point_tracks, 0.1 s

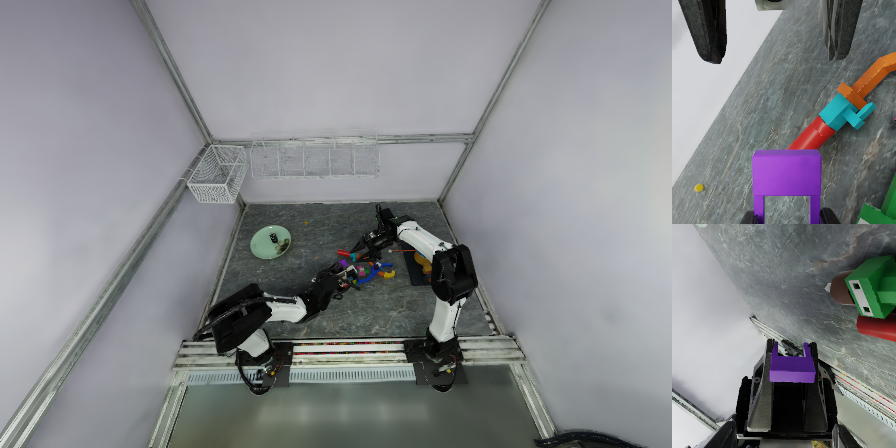R 80 126 838, -82 50 28, 57 78 27, 45. L 9 177 856, 34 -50 80, 54 80 26, 27. Camera 889, -1 -62 -78
0: (382.2, 241.0, 0.804)
1: (351.4, 249.3, 0.830)
2: (360.3, 261.2, 0.847)
10: (327.1, 289.1, 0.760)
11: (341.3, 271.4, 0.862)
12: (335.1, 262.9, 0.850)

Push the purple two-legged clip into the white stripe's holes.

0: (382.3, 241.0, 0.804)
1: (351.4, 249.1, 0.829)
2: (360.4, 261.3, 0.847)
10: (327.6, 288.7, 0.757)
11: (340.1, 268.0, 0.854)
12: (337.3, 264.4, 0.848)
